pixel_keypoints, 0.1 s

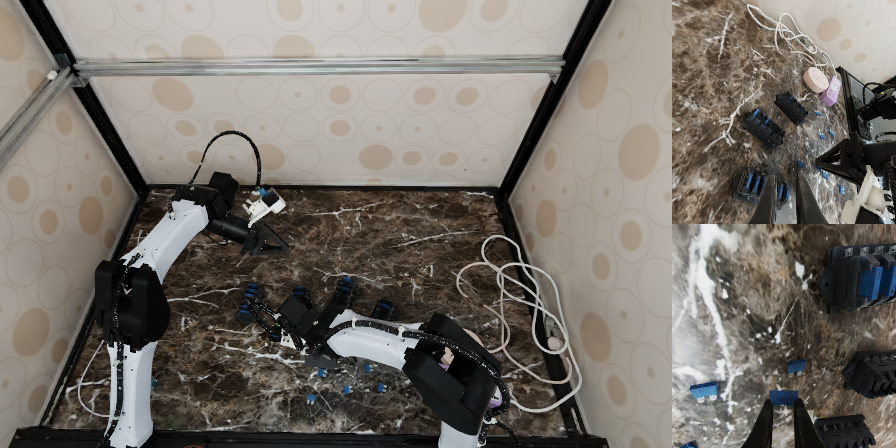R -27 275 904, 0 32 95, 15 -94 32, 16. L -121 54 900, 88 39 28, 14 34 -93, 13. Camera 929, -1 -62 -79

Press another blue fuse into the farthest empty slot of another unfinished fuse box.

R490642482484640494492624486 L399511500449546497448539490
